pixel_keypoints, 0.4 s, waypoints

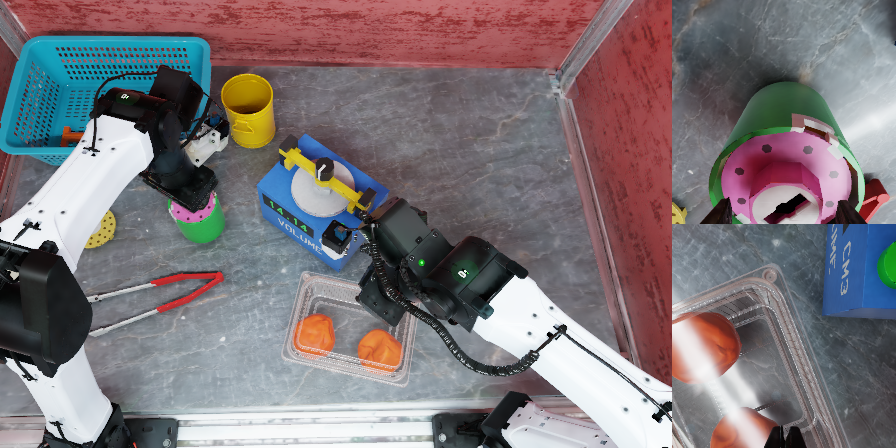R 47 91 715, -36 17 92, 54 -76 36, 0. L -242 -48 807, -3 32 95, 85 51 -15, 48. Camera 851, 6 -39 -92

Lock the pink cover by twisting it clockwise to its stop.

R572584500 L337416518374483512340450515
